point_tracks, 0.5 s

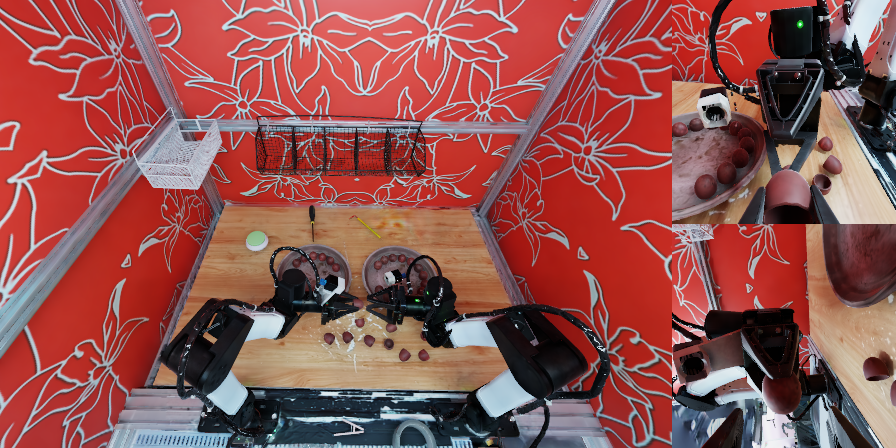R 98 223 760, -99 -3 12, 6 73 68, 51. L 49 223 757, 99 7 8, 1 70 -71, 29. Camera 861, 1 -66 -75
0: (415.1, 306.4, 0.746)
1: (371.5, 296.7, 0.736)
2: (370.7, 310.3, 0.784)
10: (310.6, 301.9, 0.747)
11: (354.2, 312.3, 0.739)
12: (353.3, 296.2, 0.774)

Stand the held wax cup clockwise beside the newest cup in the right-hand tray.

0: (416.3, 306.7, 0.736)
1: (373.0, 296.5, 0.718)
2: (370.7, 309.0, 0.771)
10: (309.5, 301.5, 0.740)
11: (353.6, 310.9, 0.730)
12: (353.1, 296.2, 0.759)
